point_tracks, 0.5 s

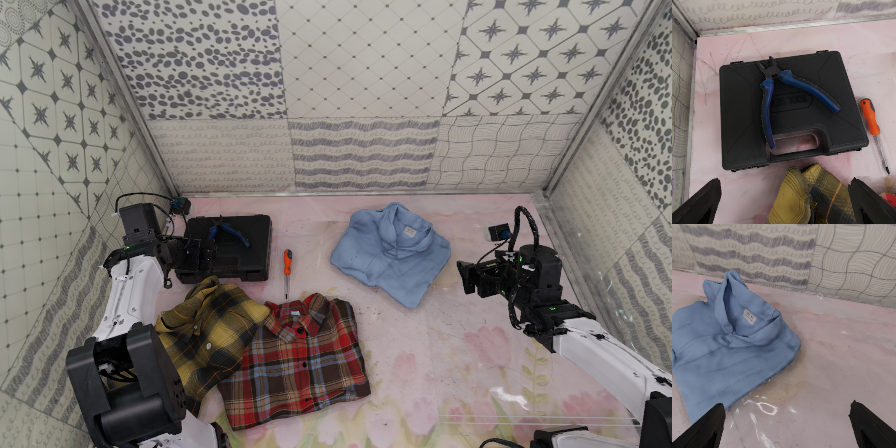R 318 82 868, -22 -33 92, 96 -21 16, 91. L -320 57 884, 9 -4 99, 99 9 -9, 93. Camera 893, -1 -64 -77
0: (514.6, 287.0, 0.758)
1: (456.8, 266.7, 0.859)
2: (502.4, 255.2, 0.877)
10: (166.2, 255.8, 0.765)
11: (218.2, 251.5, 0.879)
12: (170.2, 246.9, 0.889)

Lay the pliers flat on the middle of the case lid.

0: (514.5, 287.0, 0.758)
1: (456.6, 266.7, 0.859)
2: (502.5, 255.1, 0.877)
10: (163.4, 259.8, 0.744)
11: (216.9, 251.6, 0.859)
12: (167.0, 248.0, 0.868)
